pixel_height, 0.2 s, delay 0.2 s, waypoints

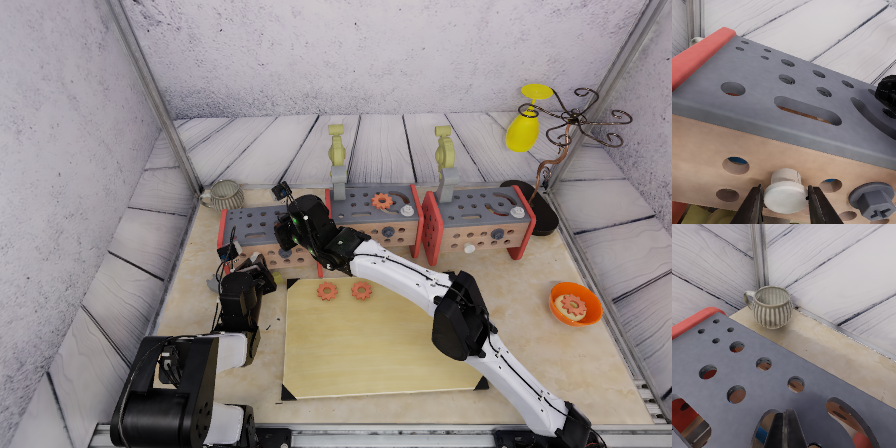R -148 667 585, -59 38 71, 77 1 63, 0. L -210 723 499, -6 24 97, 93 -33 14, 26. Camera 848, -2 76 65, 100 2 0

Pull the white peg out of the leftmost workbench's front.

R282224185495498495500 L255261127500500500484
